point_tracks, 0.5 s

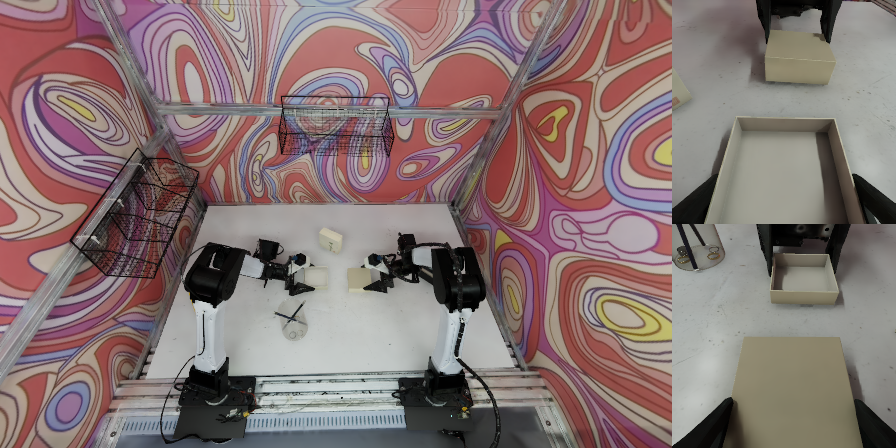R 108 193 987, -87 33 36, -3 -78 62, 82. L -91 196 1005, 91 24 33, 4 75 -66, 90. Camera 911, 2 -65 -76
0: (397.9, 268.5, 0.943)
1: (367.6, 290.8, 0.955)
2: (364.7, 265.2, 1.019)
10: (279.0, 271.7, 0.965)
11: (310.9, 291.4, 0.969)
12: (311.5, 264.8, 1.041)

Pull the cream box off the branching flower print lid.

0: (398.1, 269.5, 0.943)
1: (367.9, 291.5, 0.953)
2: (364.9, 267.3, 1.017)
10: (279.0, 271.7, 0.965)
11: (310.9, 291.5, 0.968)
12: (311.5, 264.7, 1.041)
